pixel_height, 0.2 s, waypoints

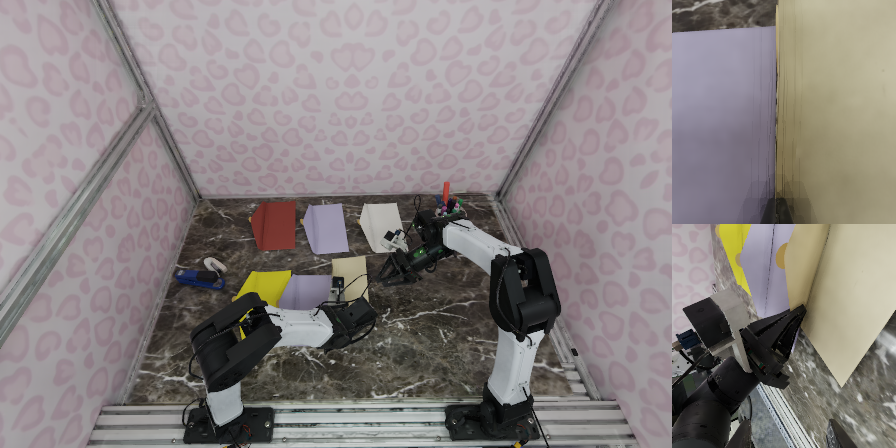R 124 760 426, -80 54 -27, 52 84 16, 41. L -14 872 387, -10 76 64, 99 13 1, 1. Camera 890, 0 77 63, 100 0 0

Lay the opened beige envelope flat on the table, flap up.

R384280130500500500501 L341303054506499479499
